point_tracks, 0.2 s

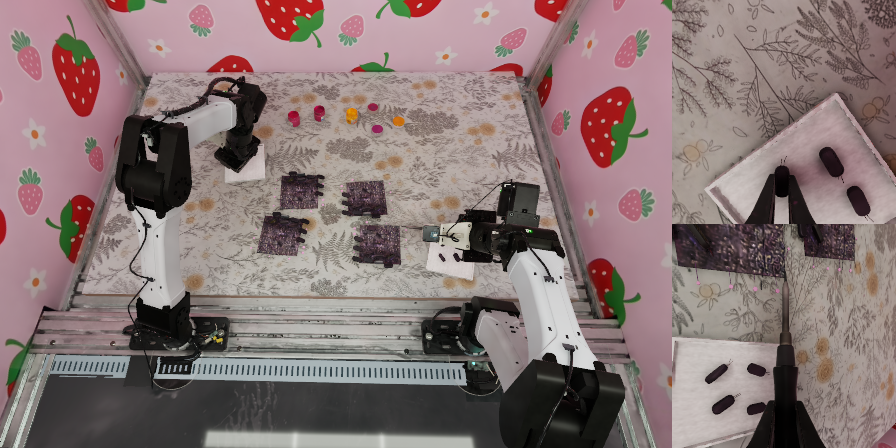R 257 18 834, -25 -8 97, 7 -100 -6, 15. L -258 -156 1003, -28 30 91, 50 -77 40, 9. Camera 832, -2 -46 -89
0: (491.2, 238.4, 0.718)
1: (455.0, 240.2, 0.835)
2: (456.4, 224.1, 0.833)
10: (238.3, 140.9, 0.893)
11: (239.5, 159.9, 1.009)
12: (232.7, 167.8, 0.997)

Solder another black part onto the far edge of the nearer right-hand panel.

0: (491.2, 238.2, 0.718)
1: (455.3, 236.6, 0.834)
2: (456.1, 227.4, 0.833)
10: (236.3, 133.4, 0.870)
11: (236.9, 154.6, 0.984)
12: (232.0, 160.1, 0.976)
